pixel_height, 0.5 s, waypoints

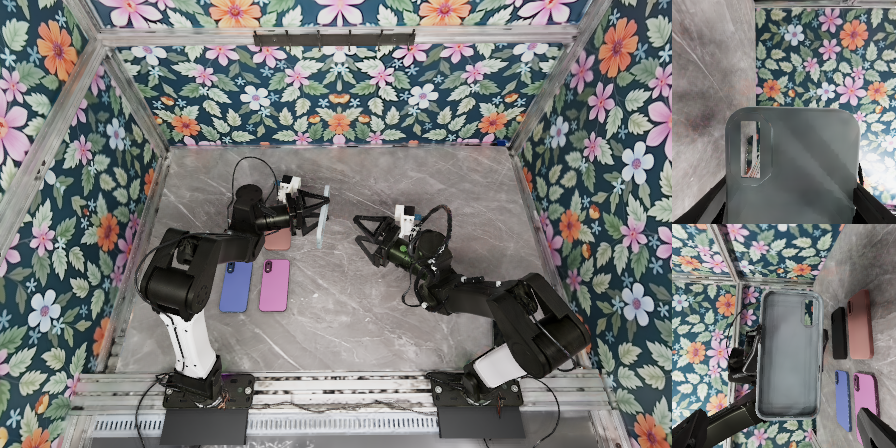R 51 776 442, -82 6 56, 8 100 2, 95. L -36 792 512, 97 7 24, 7 -100 1, 75. Camera 970, -1 86 51, 100 1 0

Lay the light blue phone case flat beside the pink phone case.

R387252154485497466501 L316208149494478529483
